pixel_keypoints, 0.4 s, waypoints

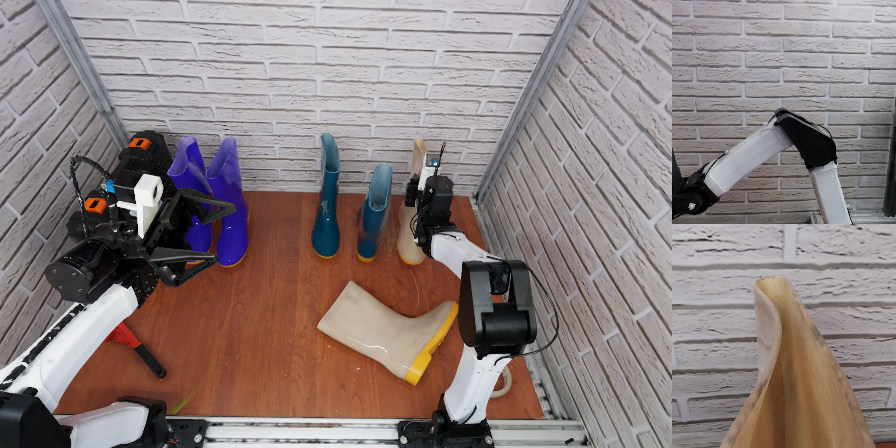R 236 -124 928, 9 -65 76, 100 6 -7, 40. L -170 11 495, 98 -9 -19, -6 75 -66, 93. Camera 868, 4 -64 -77

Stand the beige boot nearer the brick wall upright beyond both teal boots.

R590470502584427494591428497 L311521503372556505393471500
